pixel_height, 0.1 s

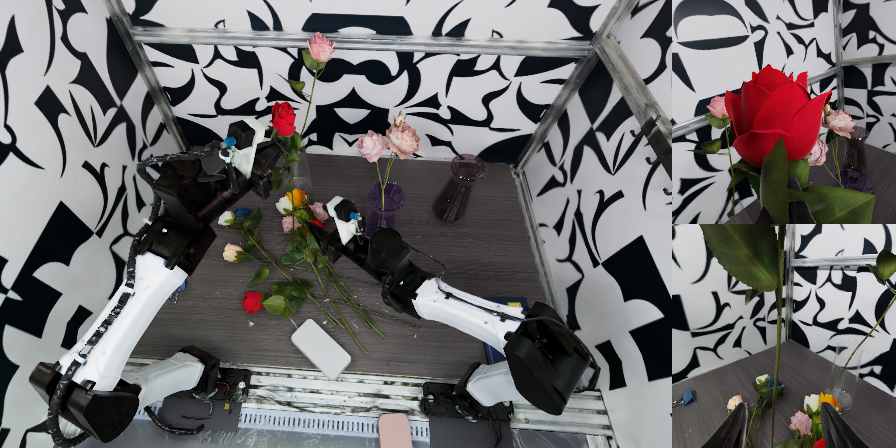R -32 640 425, -74 1 68, 68 -2 74, 49. L -97 470 468, 67 -6 74, 74 18 -65, 3. Camera 928, 1 84 54, 100 -1 0

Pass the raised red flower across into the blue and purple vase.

R318215300504499503501 L279140469506500497497
